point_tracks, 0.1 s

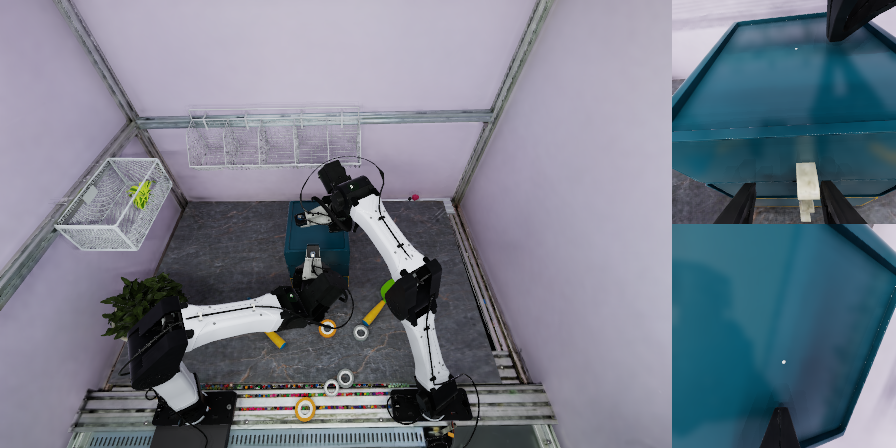R -17 -10 871, -23 25 94, -23 -95 20, 0. L -65 120 830, -6 -45 89, 100 2 7, 45. Camera 899, -1 -64 -77
0: (340.3, 208.9, 0.758)
1: (331.2, 224.0, 0.869)
2: (329.7, 217.6, 0.873)
10: (312.7, 293.7, 0.723)
11: (324.8, 266.0, 0.833)
12: (301.8, 265.8, 0.828)

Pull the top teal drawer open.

0: (339.9, 210.0, 0.761)
1: (331.3, 225.9, 0.871)
2: (329.7, 219.6, 0.876)
10: (315.1, 291.4, 0.722)
11: (328.0, 262.9, 0.828)
12: (304.9, 263.1, 0.826)
